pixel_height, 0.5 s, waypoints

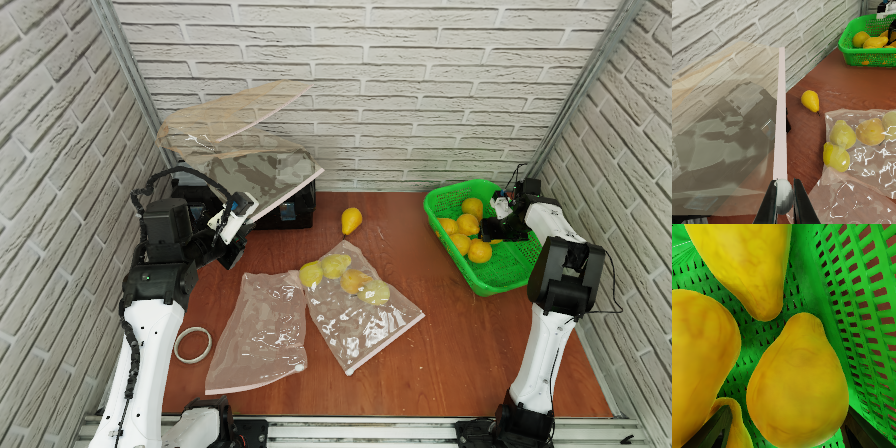R 484 849 643, -3 93 37, 100 1 5, 77. L -176 564 451, 47 42 78, 72 33 -61, 10. Camera 895, 1 78 63, 100 -1 0

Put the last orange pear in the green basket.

R505207174508501500514 L247226331500500500490
